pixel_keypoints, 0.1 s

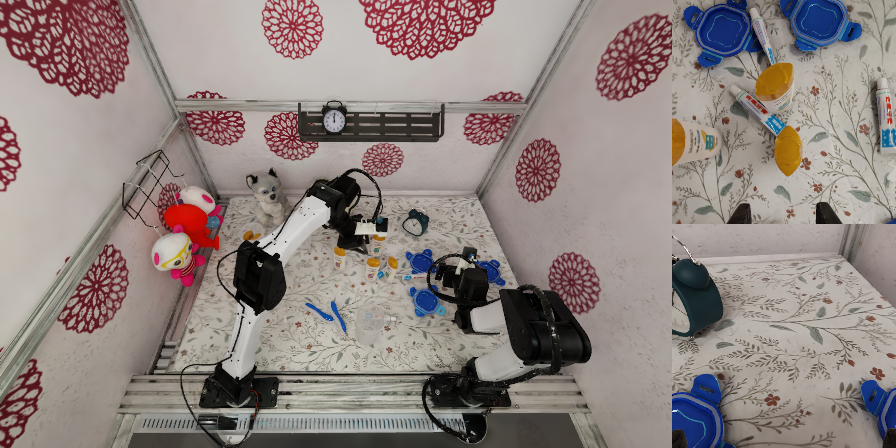R 398 130 916, 20 -50 84, 98 13 -16, 93. L 86 66 840, 57 58 59, -20 79 -59, 32. Camera 879, 0 -64 -77

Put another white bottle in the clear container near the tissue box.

L508501516527546514530528509
